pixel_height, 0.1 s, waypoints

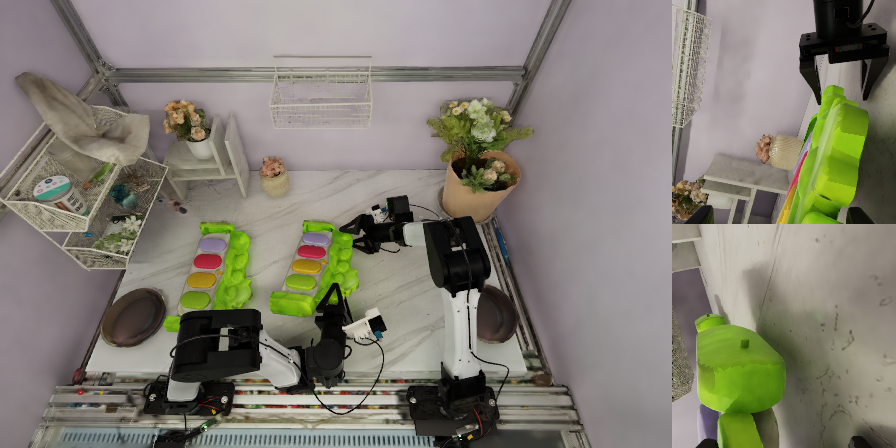R 30 856 584, -87 44 20, 40 89 -21, 61. L 1 758 346, 13 3 99, 26 96 -6, 61. Camera 894, -1 81 59, 100 1 0

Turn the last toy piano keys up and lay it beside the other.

R353223094518499500501 L338295134499497502501
